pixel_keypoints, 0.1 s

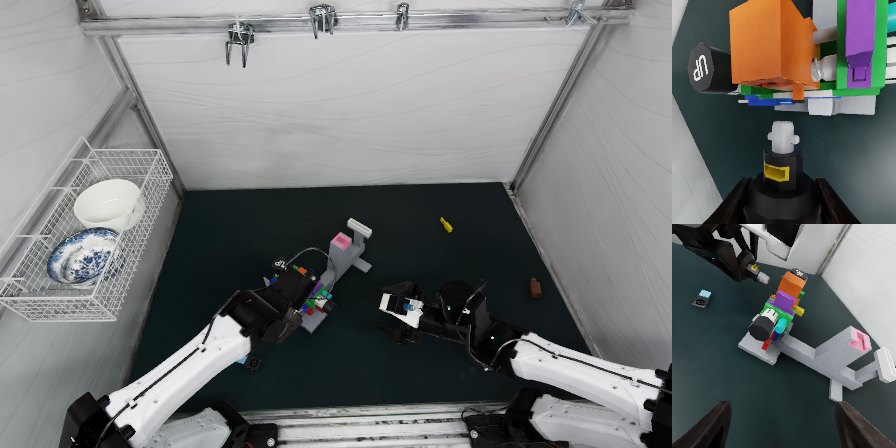R 103 183 767, -82 -9 57, 30 -91 29, 75. L -135 189 786, -15 9 98, 68 74 3, 48. Camera 875, -1 -64 -77

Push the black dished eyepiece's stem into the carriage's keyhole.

R600645500541659499552592501 L441635503450632503434606502
